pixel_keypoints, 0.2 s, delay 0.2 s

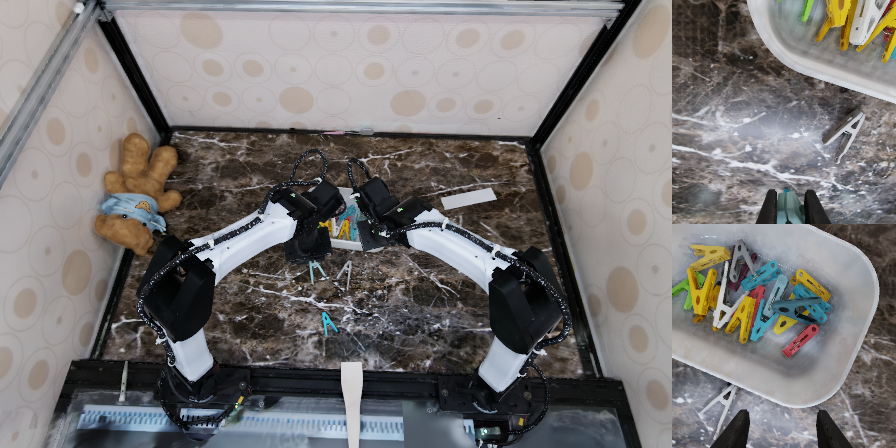R 93 24 961, -9 10 99, 97 -23 11, 47. L -55 79 940, 8 42 90, 98 -19 0, 16. Camera 961, 0 -50 -87

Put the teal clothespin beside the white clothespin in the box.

R524552491510549500542556485 L459447540477473539470468545
